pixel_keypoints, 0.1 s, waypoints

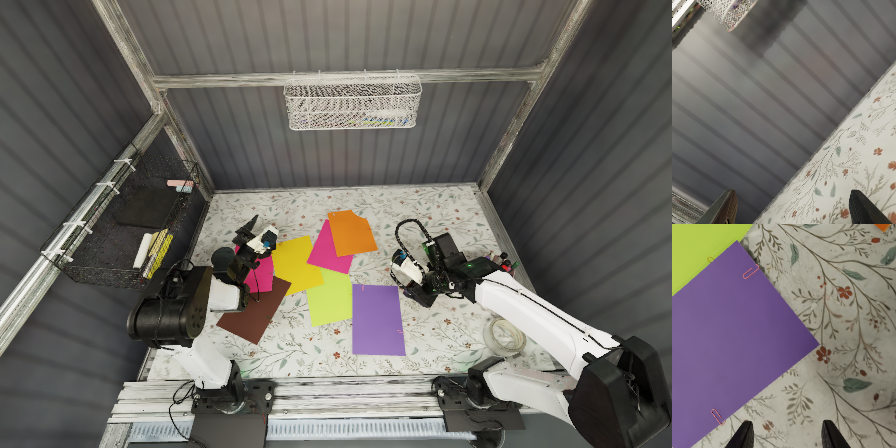R 210 180 753, -30 34 89, 64 -63 45, 41. L -219 3 822, 31 -78 54, 69 58 45, 67. Camera 821, -3 -62 -79

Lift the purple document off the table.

R596599509571628501576605499 L411549502440516511425490507
